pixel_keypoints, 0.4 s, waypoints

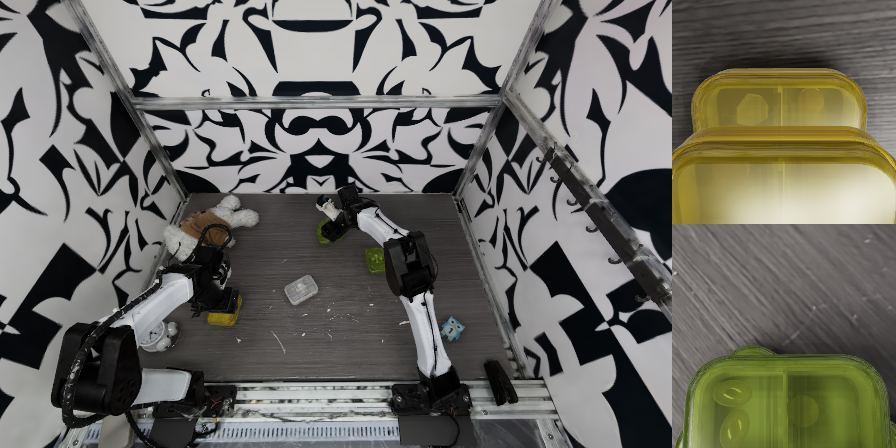R -18 15 1059, -45 22 87, 64 -60 48, 71. L -339 247 870, -1 53 85, 100 5 -2, 71. Camera 893, 0 -62 -78

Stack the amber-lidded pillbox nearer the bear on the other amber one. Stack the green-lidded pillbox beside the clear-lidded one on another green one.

R509496514486517516500497510 L375604520402622520376619520
